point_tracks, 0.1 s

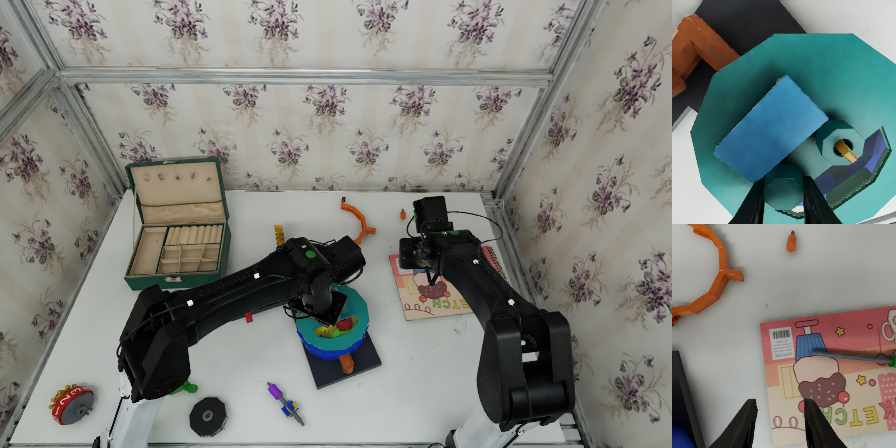R 184 75 907, -1 15 99, 100 3 1, 34. L -31 195 837, 5 53 85, 91 32 -25, 26. Camera 867, 2 -65 -76
0: (428.4, 252.6, 0.788)
1: (403.9, 256.2, 0.906)
2: (427.2, 256.8, 0.907)
10: (316.0, 294.2, 0.735)
11: (331.0, 319.5, 0.831)
12: (311.6, 311.3, 0.842)

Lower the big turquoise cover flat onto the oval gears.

0: (428.4, 252.6, 0.788)
1: (404.1, 256.0, 0.906)
2: (427.2, 256.6, 0.907)
10: (315.5, 297.0, 0.740)
11: (325.3, 319.3, 0.840)
12: (316.9, 315.7, 0.845)
